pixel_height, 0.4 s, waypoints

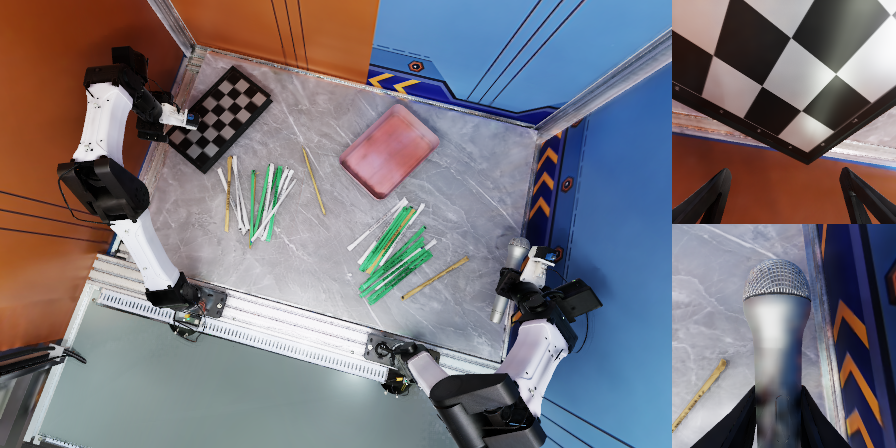R 459 805 2, 19 87 46, 93 0 -38, 34. L -491 818 427, -13 99 9, -10 8 -99, 89. Camera 900, 0 99 17, 100 0 0

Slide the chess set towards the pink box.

R511274095500500500494 L159126080498504505501
